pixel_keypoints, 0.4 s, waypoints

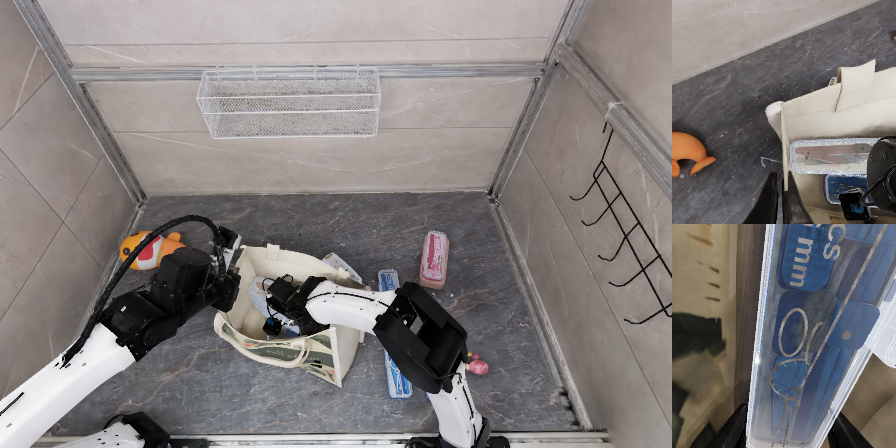R -48 299 879, 0 67 74, 29 -71 64, 55. L -212 99 771, 24 -19 95, 91 38 -15, 3. Camera 886, -1 -65 -76

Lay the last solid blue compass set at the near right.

R480625428475698413479658423 L363604500401574500394570499
